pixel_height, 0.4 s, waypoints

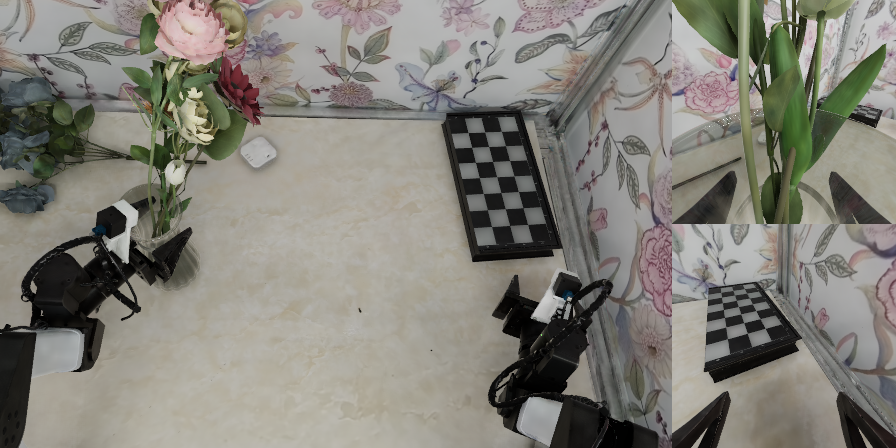R 419 908 347, 33 32 89, 94 -2 -34, 95. L -201 831 420, 64 -1 77, 77 -3 -64, 81. Camera 989, 7 89 45, 100 -8 0

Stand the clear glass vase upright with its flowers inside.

R543292082 L159217187504502500514
